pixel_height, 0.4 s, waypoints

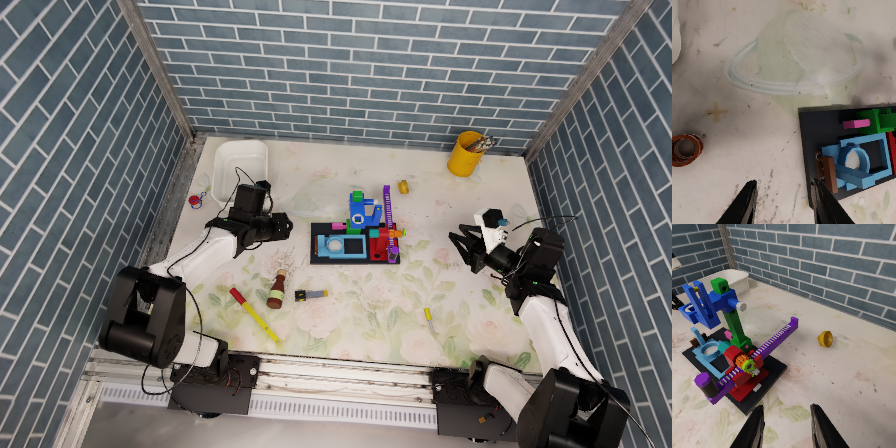R 308 719 402, -60 31 74, 78 3 62, 33. L -123 811 468, 38 78 50, 92 -39 -8, 40. Camera 911, 2 86 51, 100 -2 0

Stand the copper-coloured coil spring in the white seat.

R469241197511512505501 L266228081499500531506
